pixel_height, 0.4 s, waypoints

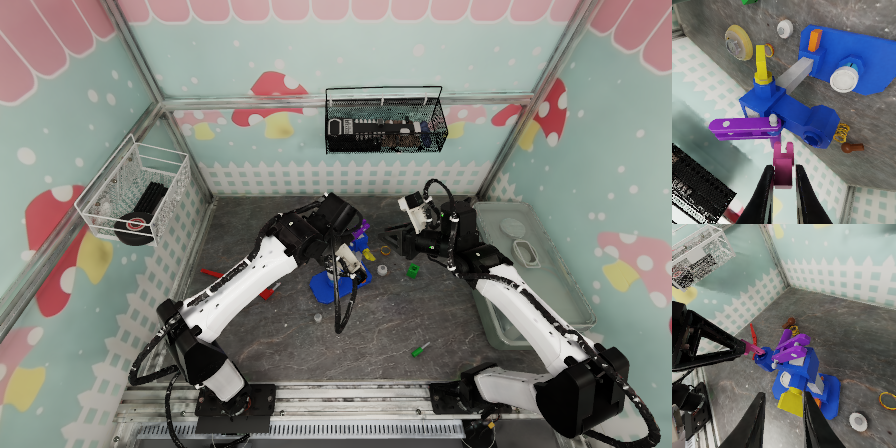R 131 591 443, -80 37 47, 60 39 70, 27. L 7 608 431, 25 79 57, -73 54 -42, 13. Camera 883, 0 78 63, 100 0 0

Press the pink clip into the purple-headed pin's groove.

R387235292500500500501 L343242271502502497487
